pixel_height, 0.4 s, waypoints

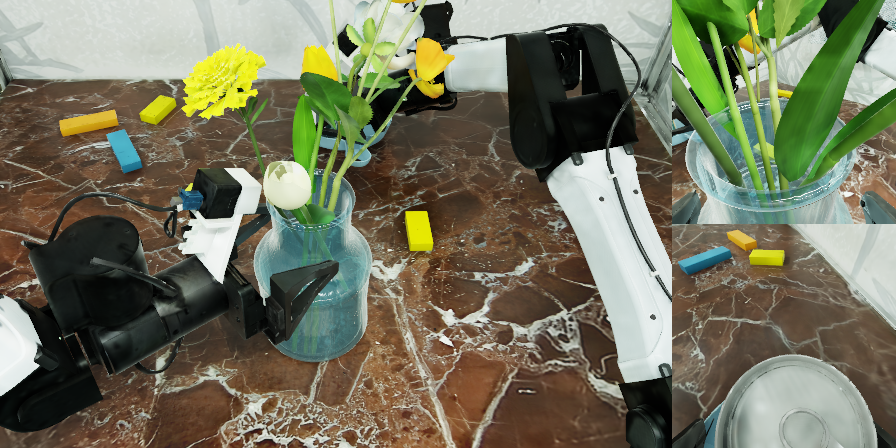R -4 523 772, -86 45 23, 28 3 96, 97. L -40 408 383, 78 5 62, 63 -1 -78, 97. Camera 562, 0 71 71, 100 0 0

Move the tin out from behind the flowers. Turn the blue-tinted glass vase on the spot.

R332107042501503500500 L303226163503496498500
